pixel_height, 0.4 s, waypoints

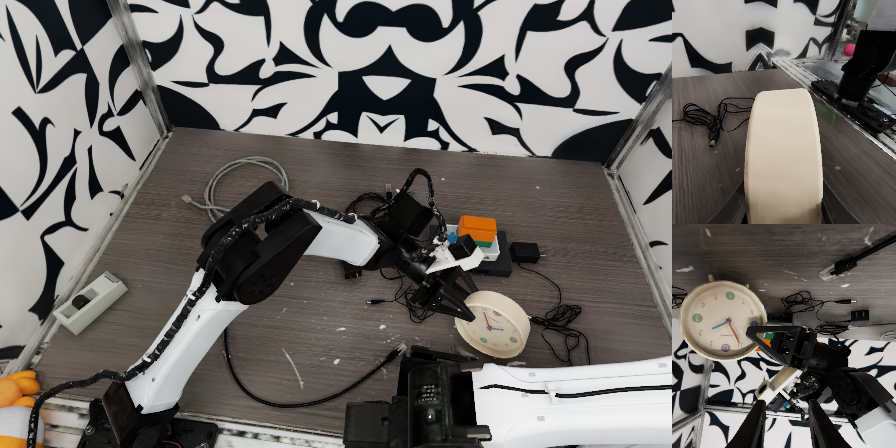R 144 568 246, 21 58 79, -97 7 21, 33. L 230 645 360, 77 21 -61, -59 -13 -79, 40. Camera 723, 0 77 64, 100 0 0

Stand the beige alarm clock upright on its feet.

R440351155500500500501 L472310070501502498485
